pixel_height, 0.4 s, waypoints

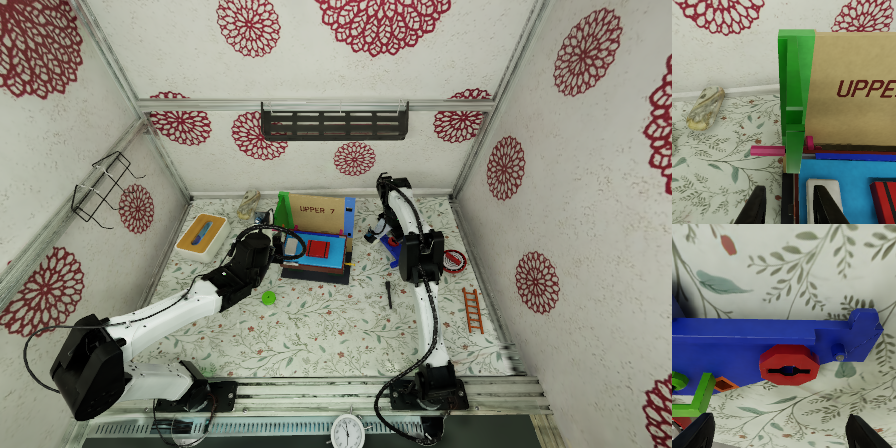R 215 812 630, 25 97 7, -46 6 89, 76. L -182 647 498, 11 34 93, 99 1 -11, 28. Camera 879, 0 77 64, 100 0 0

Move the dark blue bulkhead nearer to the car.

R394237042501501500501 L274235232500500500501
